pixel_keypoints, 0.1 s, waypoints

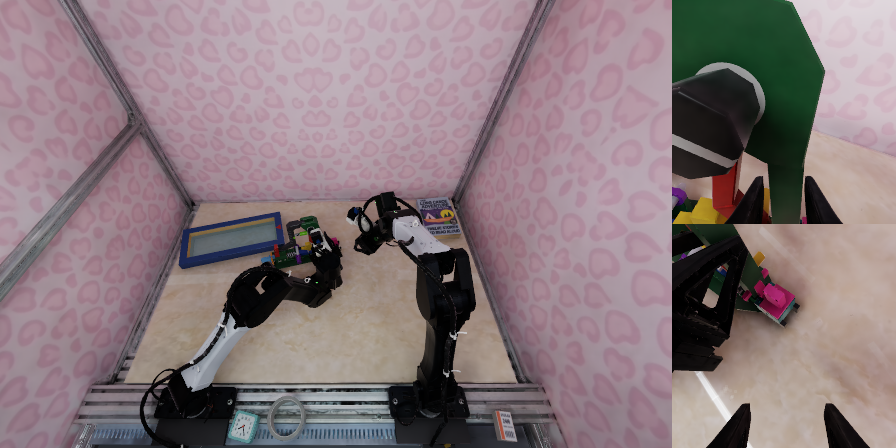R 87 65 954, -44 32 84, 62 -57 54, 53. L -53 45 991, -24 -74 63, 94 -34 -4, 30. Camera 884, -2 -64 -77

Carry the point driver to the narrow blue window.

R546513500518539497532518503 L493561501491516500480522500
